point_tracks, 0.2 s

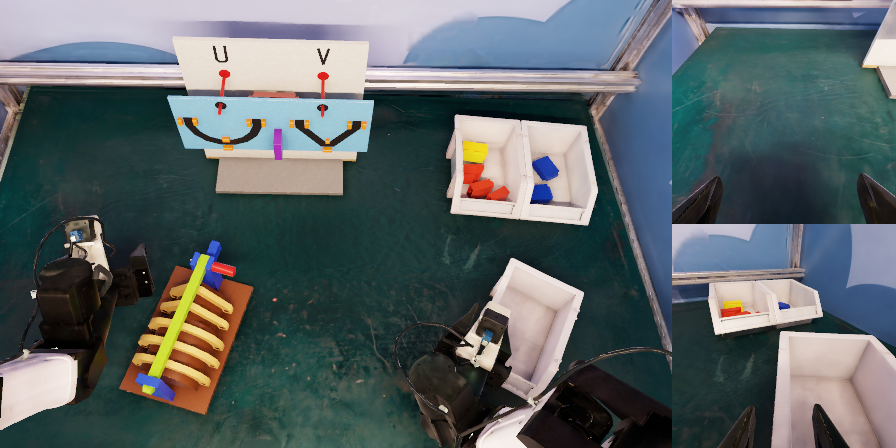R 228 142 826, 48 -67 57, 88 42 -24, 39. L -356 49 865, -14 -55 83, 99 -9 11, 97. Camera 859, 3 -48 -88
0: (460.5, 385.5, 0.757)
1: (470.0, 309.6, 0.833)
2: (507.1, 327.7, 0.818)
10: (92.0, 306.2, 0.766)
11: (147.7, 251.4, 0.871)
12: (70.5, 258.5, 0.859)

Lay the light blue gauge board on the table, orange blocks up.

0: (461.2, 385.1, 0.731)
1: (470.3, 306.1, 0.805)
2: (509.2, 325.3, 0.792)
10: (92.0, 306.1, 0.766)
11: (147.7, 251.3, 0.871)
12: (70.5, 258.4, 0.858)
